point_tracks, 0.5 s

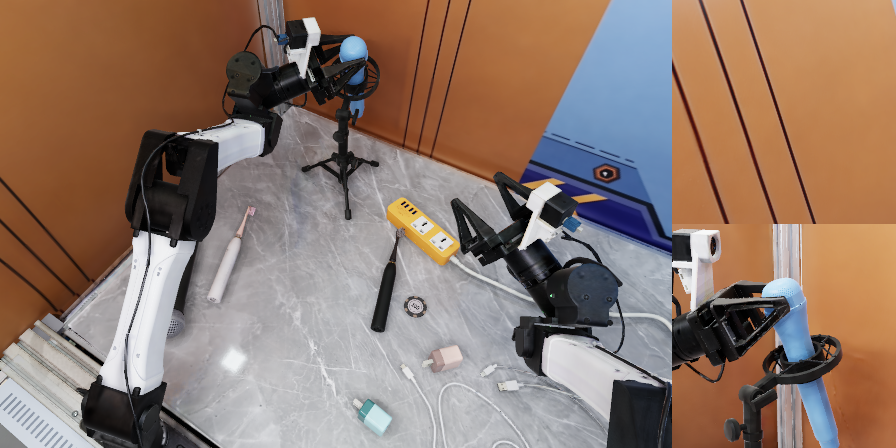R 211 -43 627, -53 -82 21, 82 -45 35, 85. L 29 -292 734, 92 -37 -12, 33 90 -28, 48. Camera 709, 0 -59 -80
0: (532.7, 263.6, 0.602)
1: (454.8, 210.1, 0.608)
2: (505.8, 179.5, 0.645)
10: (289.2, 81.7, 0.748)
11: (359.8, 68.6, 0.724)
12: (346.4, 37.3, 0.743)

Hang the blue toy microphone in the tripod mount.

0: (532.7, 263.5, 0.602)
1: (454.5, 210.3, 0.608)
2: (506.2, 179.3, 0.645)
10: (290.9, 91.4, 0.775)
11: (354.8, 69.1, 0.757)
12: (350.2, 58.3, 0.764)
